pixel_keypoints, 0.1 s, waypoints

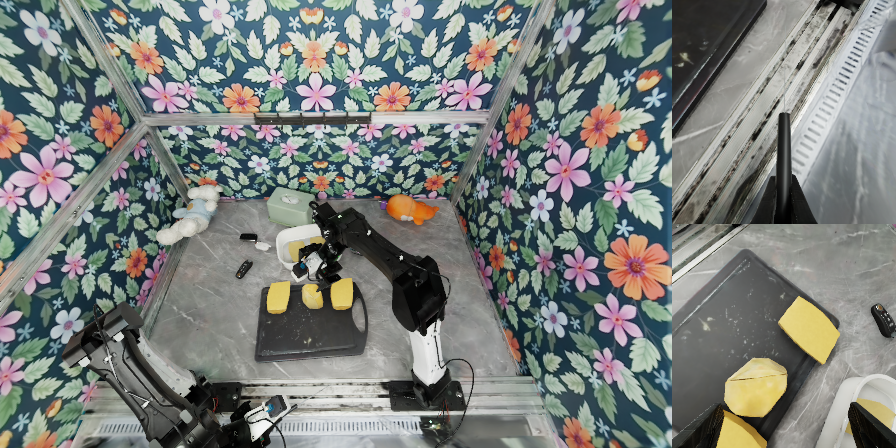R -76 157 815, -53 71 47, -64 -70 33, 89. L -143 463 652, 57 22 79, 51 66 -55, 9. Camera 889, -1 -63 -78

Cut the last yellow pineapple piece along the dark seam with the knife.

R498542512492608492465567501 L396822501442798505439784497
